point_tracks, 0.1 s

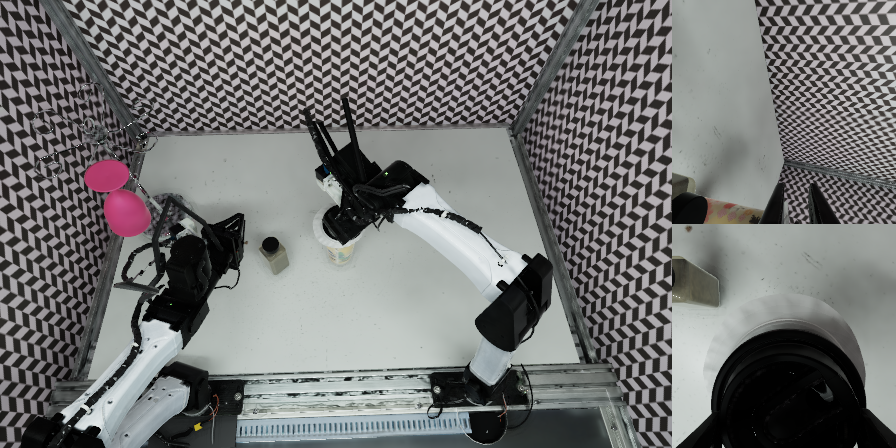R 21 -7 827, -26 20 95, 73 -60 33, 70. L -204 -7 828, 27 -68 68, 7 -69 -72, 14. Camera 927, 0 -48 -88
0: (364.7, 206.8, 0.714)
1: (330.4, 233.6, 0.813)
2: (361.4, 208.0, 0.842)
10: (211.7, 263.5, 0.746)
11: (238.2, 215.0, 0.816)
12: (240.0, 226.3, 0.840)

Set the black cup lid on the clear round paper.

0: (363.9, 209.0, 0.725)
1: (330.1, 234.4, 0.824)
2: (359.5, 209.7, 0.853)
